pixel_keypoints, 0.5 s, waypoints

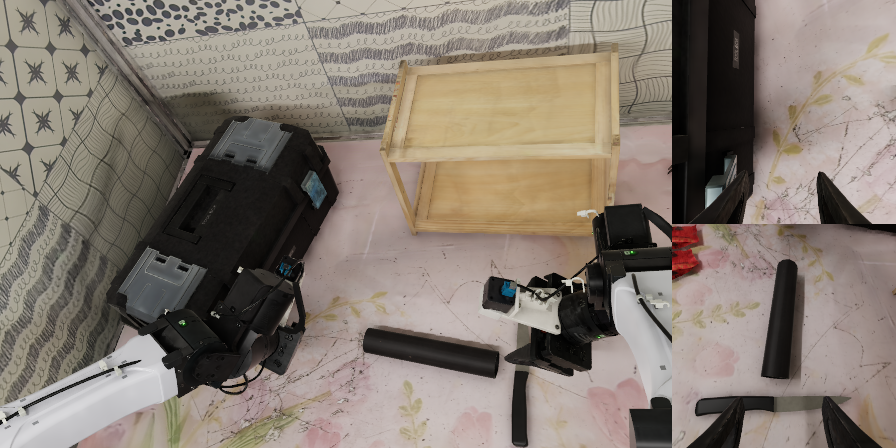R 232 142 772, -47 35 81, 20 -85 49, 60. L -86 152 894, 20 0 98, 90 41 -18, 51. Camera 866, -30 -53 -79

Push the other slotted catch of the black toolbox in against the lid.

R757638488676715485678631485 L386660511439662506402632510
